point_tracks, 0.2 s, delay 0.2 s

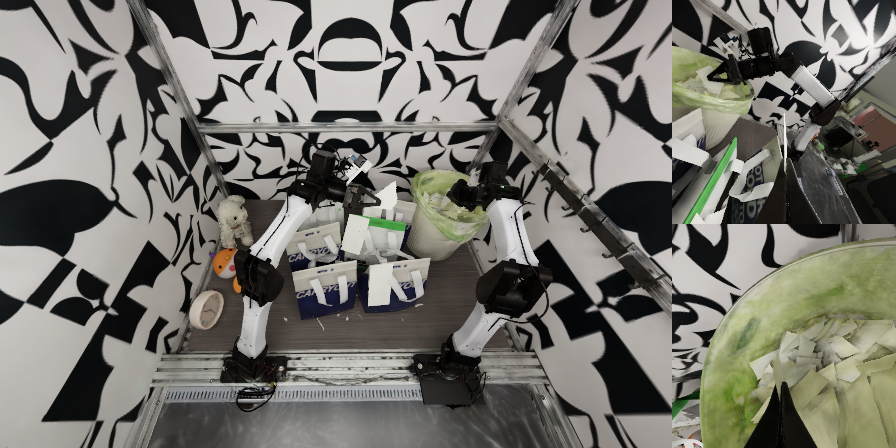R 415 -104 860, -14 -13 98, 80 56 19, 1. L 115 -63 681, 96 27 -8, -15 25 -96, 0. Camera 893, 1 -63 -78
0: (474.3, 195.7, 0.742)
1: (448.6, 193.5, 0.858)
2: (452.7, 196.8, 0.862)
10: (336.1, 191.0, 0.690)
11: (376.4, 202.6, 0.671)
12: (376.3, 201.4, 0.690)

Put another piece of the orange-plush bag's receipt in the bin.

0: (474.5, 195.6, 0.741)
1: (445.6, 190.5, 0.853)
2: (455.8, 199.0, 0.864)
